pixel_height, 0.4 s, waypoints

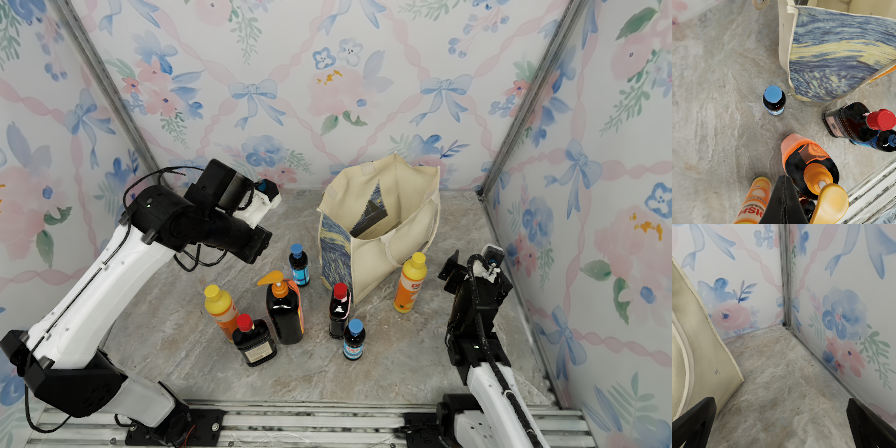R 326 641 411, 43 16 89, 89 6 -44, 92. L -148 544 397, 34 85 41, 82 -5 -57, 0. Camera 856, 0 77 64, 100 0 0

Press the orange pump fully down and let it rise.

L273265309496520510500
